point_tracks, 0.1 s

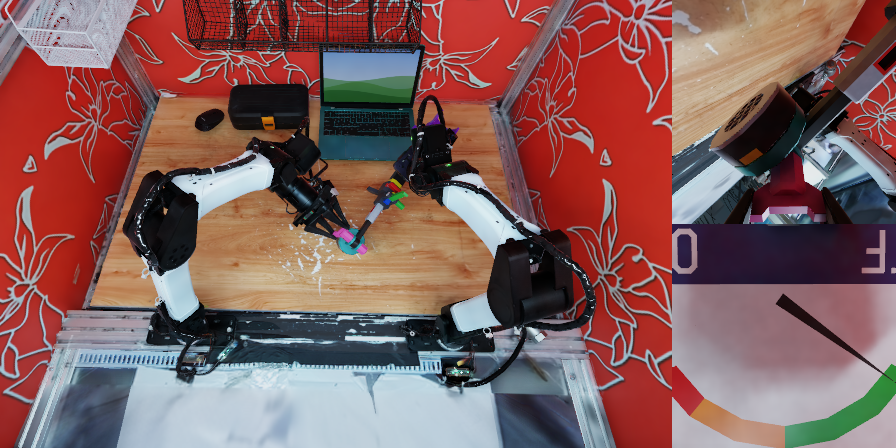R 179 -142 890, -10 -25 96, 73 64 24, 33. L 6 12 804, 73 65 23, 65 -53 -54, 41. Camera 869, 1 -46 -89
0: (423.6, 172.2, 0.774)
1: (400.4, 159.9, 0.883)
2: (414.7, 174.3, 0.896)
10: (298.6, 194.2, 0.776)
11: (347.5, 222.3, 0.787)
12: (329.8, 236.4, 0.820)

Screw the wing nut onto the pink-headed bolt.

0: (423.6, 172.2, 0.774)
1: (402.0, 161.5, 0.885)
2: (413.2, 172.8, 0.894)
10: (298.9, 192.2, 0.780)
11: (346.8, 219.5, 0.796)
12: (332.0, 234.1, 0.814)
